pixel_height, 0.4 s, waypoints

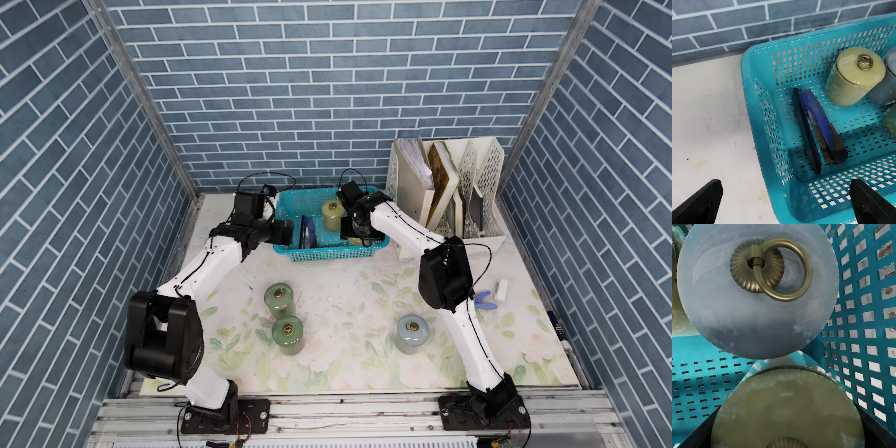R 67 807 611, 3 92 39, 100 -1 -6, 82. L -187 707 569, 17 69 70, 97 -1 -23, 89. Camera 883, -1 78 63, 100 2 0

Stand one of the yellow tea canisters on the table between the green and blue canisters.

R363226124505500500484 L300212170513541495501
